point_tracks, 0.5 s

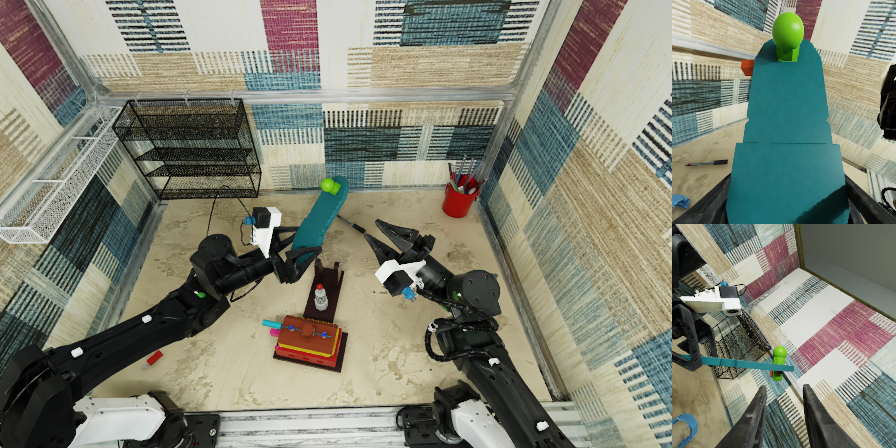R 72 15 599, -77 -63 11, 53 -72 -44, 31. L -61 36 701, 86 -39 33, 50 47 -73, 78. Camera 881, -2 -63 -77
0: (429.9, 276.0, 0.586)
1: (368.2, 242.1, 0.610)
2: (385.0, 221.9, 0.588)
10: (252.7, 266.1, 0.661)
11: (317.4, 253.6, 0.666)
12: (297.1, 229.7, 0.737)

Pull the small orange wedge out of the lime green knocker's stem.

0: (430.0, 276.0, 0.586)
1: (368.4, 241.9, 0.610)
2: (384.8, 222.1, 0.588)
10: (251.1, 278.9, 0.618)
11: (316.0, 267.7, 0.602)
12: (310.3, 248.0, 0.646)
